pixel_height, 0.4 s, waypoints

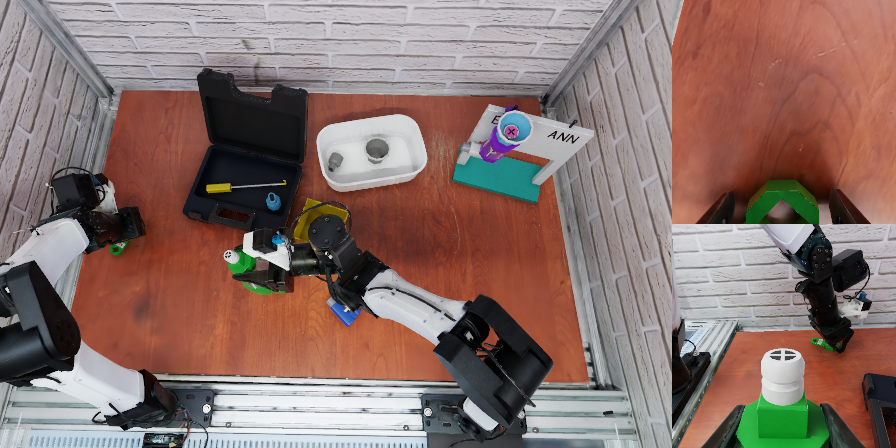R -162 714 185, -99 15 -2, -1 5 100, 44. L -473 895 314, -11 94 33, 95 0 31, 60. Camera 911, 1 94 34, 100 -1 0

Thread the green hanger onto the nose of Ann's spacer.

R242263197500500500456 L127228014500500501496
